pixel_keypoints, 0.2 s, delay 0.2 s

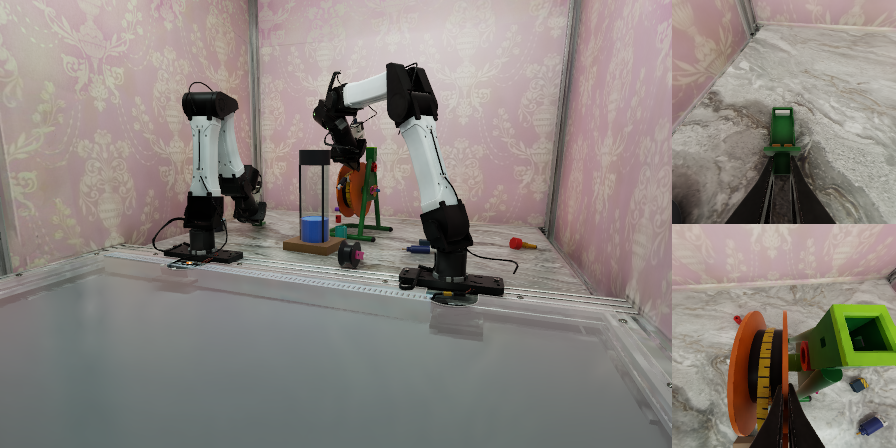R 62 -172 1195, 34 57 75, 89 5 -44, 5. L -280 -11 1365, 4 41 91, 99 6 -8, 15. Camera 273, 0 -98 -19

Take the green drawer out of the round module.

R507374500518416498523416502 L413474499425495501420495500
